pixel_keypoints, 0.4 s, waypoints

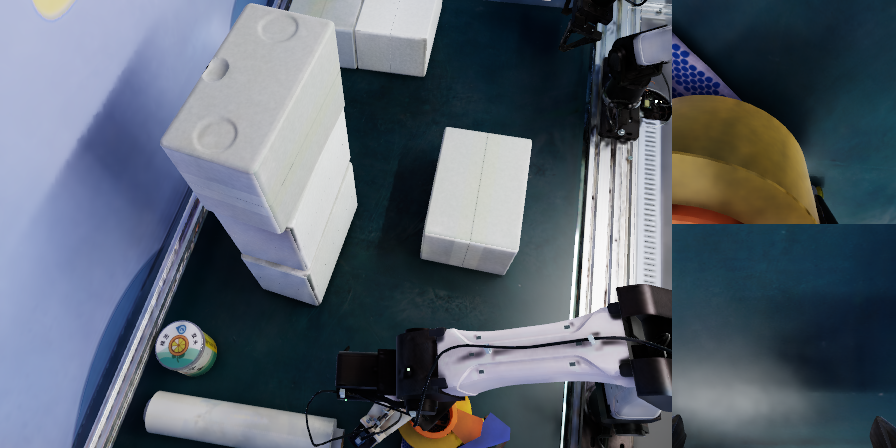R 473 -402 1046, -26 34 90, 25 -88 40, 95. L 119 261 792, 9 41 91, -66 -66 36, 33. Camera 896, -10 -43 -90

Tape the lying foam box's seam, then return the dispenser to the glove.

R774144501728239498732176502 L583739496571742492590772497
